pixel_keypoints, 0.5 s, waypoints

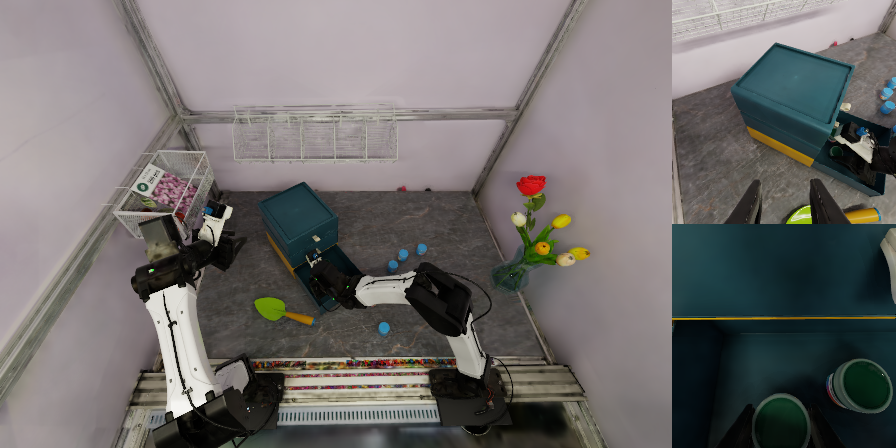R -65 181 945, -43 -6 90, 82 -45 36, 32. L -249 35 687, 40 -28 87, 89 36 -29, 34. Camera 891, 1 -62 -78

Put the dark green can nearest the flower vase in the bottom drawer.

R496591500473586497490571503 L361548500411528498392514502
